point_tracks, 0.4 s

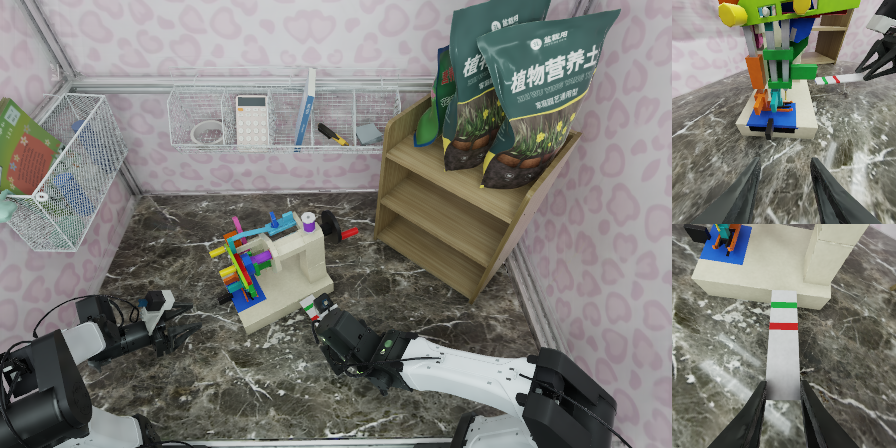R 1 245 824, -32 8 95, 81 -49 31, 35. L -322 206 855, 80 -21 57, 55 64 -54, 49. Camera 879, -1 -64 -77
0: (356.9, 351.0, 0.711)
1: (325.9, 345.2, 0.816)
2: (346.7, 330.3, 0.833)
10: (132.9, 336.7, 0.787)
11: (197.3, 328.5, 0.837)
12: (186.5, 304.8, 0.874)

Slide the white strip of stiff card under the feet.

0: (324.2, 362.1, 0.692)
1: (303.6, 344.4, 0.803)
2: (312.0, 339.6, 0.809)
10: (132.9, 336.8, 0.787)
11: (197.4, 328.7, 0.837)
12: (186.5, 304.8, 0.874)
